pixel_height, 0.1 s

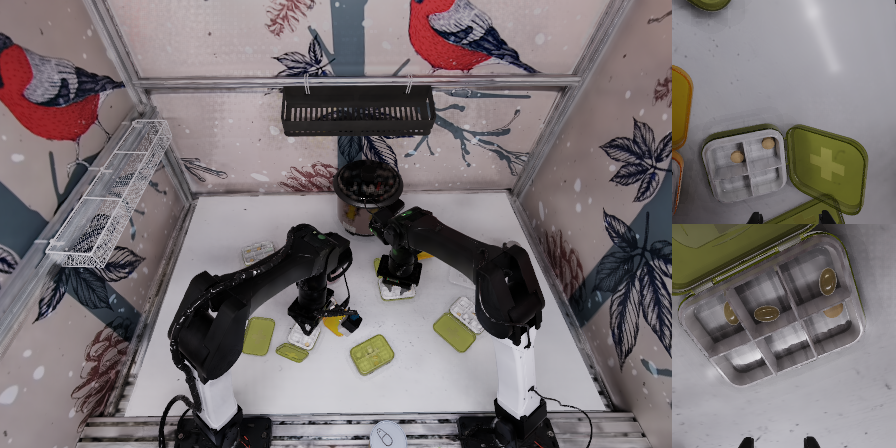R 154 801 456, 2 100 -8, 95 -4 -31, 22. L -64 762 336, -9 96 -25, -43 -27 -86, 24. Camera 872, 0 76 65, 100 1 0

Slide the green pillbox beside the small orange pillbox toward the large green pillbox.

R386272068523522502501 L300331109487518496499
